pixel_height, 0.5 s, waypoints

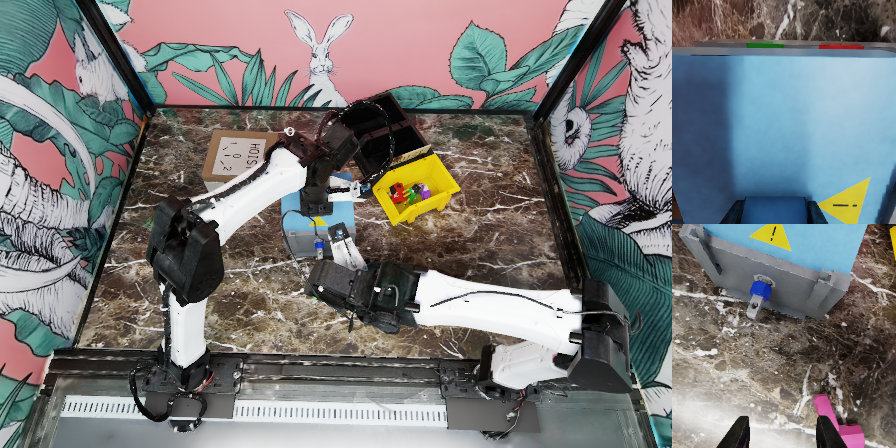R 23 718 267, -17 81 56, 93 -5 36, 35. L -42 749 452, -1 97 25, 5 25 -97, 34. Camera 875, 0 88 47, 100 0 0

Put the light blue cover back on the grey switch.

R349276157501500499501 L318200125488500500466
